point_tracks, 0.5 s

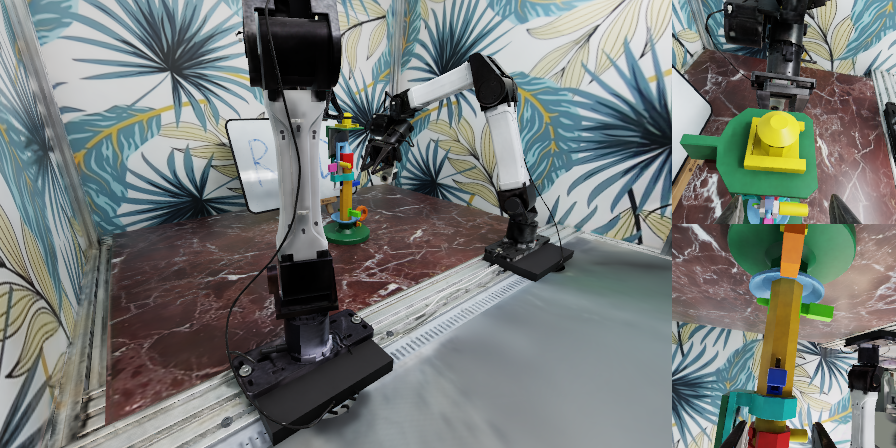R 94 -156 855, -60 74 -30, 72 35 -60, 35. L -10 -255 705, 66 17 73, 71 17 -69, 46. Camera 349, 0 -93 -36
0: (391.7, 141.6, 0.892)
1: (361.4, 167.0, 0.872)
2: (376.5, 171.5, 0.839)
10: (292.3, 90.3, 0.618)
11: (341.8, 114.2, 0.683)
12: (322.2, 116.5, 0.728)

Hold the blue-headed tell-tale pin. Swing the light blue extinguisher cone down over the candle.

0: (390.8, 146.0, 0.905)
1: (360.7, 169.8, 0.879)
2: (374.9, 172.4, 0.843)
10: (290.4, 95.3, 0.627)
11: (333.6, 132.8, 0.690)
12: (315.2, 131.8, 0.735)
